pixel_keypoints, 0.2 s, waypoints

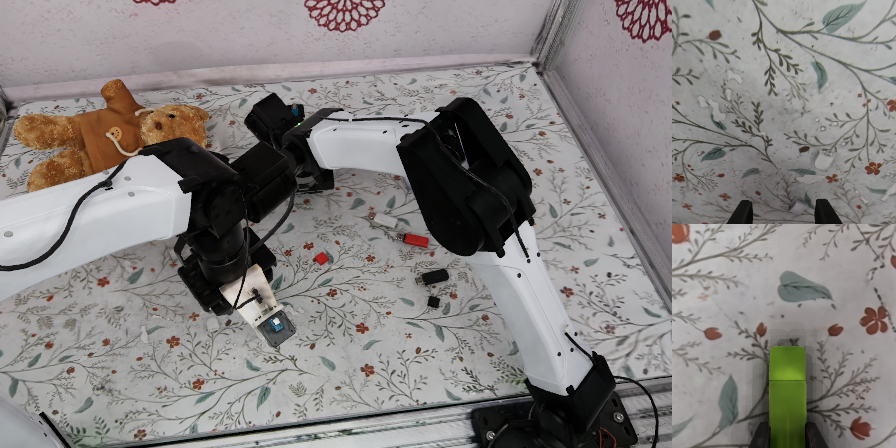R -62 -76 883, -7 9 99, 99 -10 8, 18. L -129 98 655, 0 57 82, -77 52 -36, 37. Camera 691, 0 -58 -82

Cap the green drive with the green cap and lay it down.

R466417500450440499481435501 L387539500385629499422591501
